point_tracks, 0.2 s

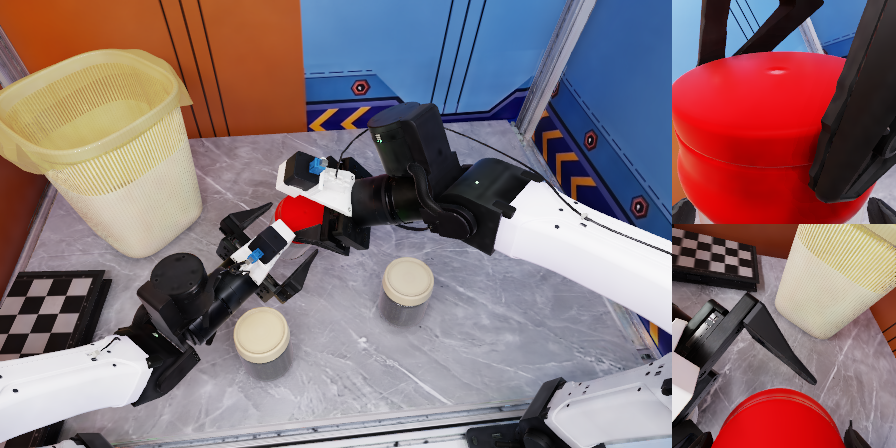R -45 -16 572, -84 10 54, 10 -94 33, 66. L -70 13 629, 62 -61 50, 70 72 1, 93. Camera 714, 1 -63 -78
0: (383.0, 200.2, 0.508)
1: (297.7, 242.9, 0.557)
2: (306.0, 182.6, 0.586)
10: (226.7, 288.7, 0.569)
11: (314.8, 260.5, 0.630)
12: (260.8, 204.9, 0.629)

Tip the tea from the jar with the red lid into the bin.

0: (383.0, 200.2, 0.508)
1: (299.7, 228.1, 0.564)
2: (304.1, 196.2, 0.579)
10: (231.8, 283.1, 0.572)
11: (319.3, 254.6, 0.631)
12: (265.0, 199.2, 0.629)
